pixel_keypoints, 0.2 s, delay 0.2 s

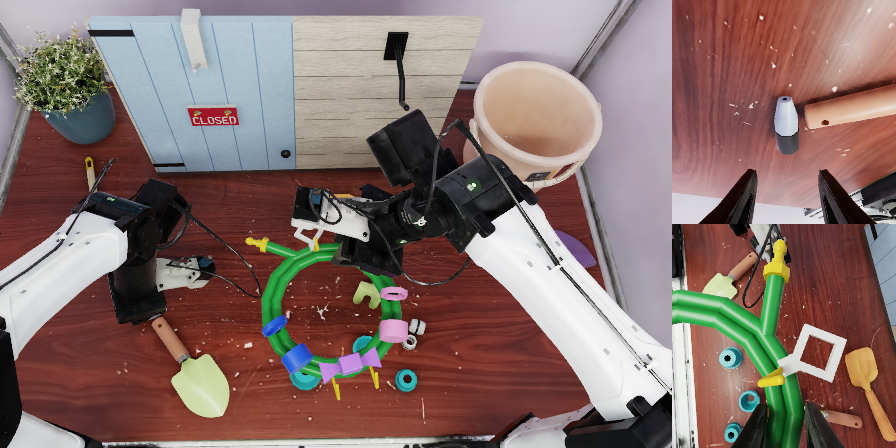R 8 33 678, -55 30 78, 13 -89 44, 26. L -313 125 803, -29 51 81, 37 84 -39, 46. Camera 861, 5 -44 -90

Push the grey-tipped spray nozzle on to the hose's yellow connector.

R564495500505547508507527492 L300583538308659533297602533
